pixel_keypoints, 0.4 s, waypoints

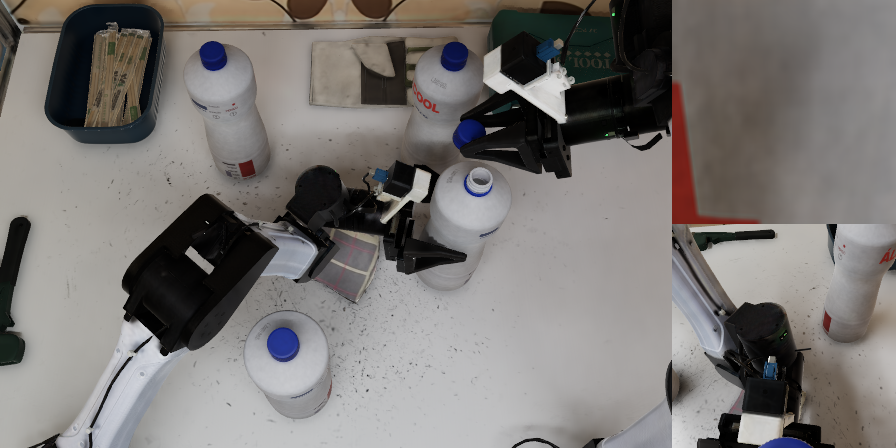R 143 -92 641, -87 12 48, 11 -90 42, 30. L 158 3 785, 96 16 -23, -24 88 -41, 77. Camera 854, -1 -40 -92

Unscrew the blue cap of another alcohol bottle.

R740347525617402495617367495 L535484505624543510631460501
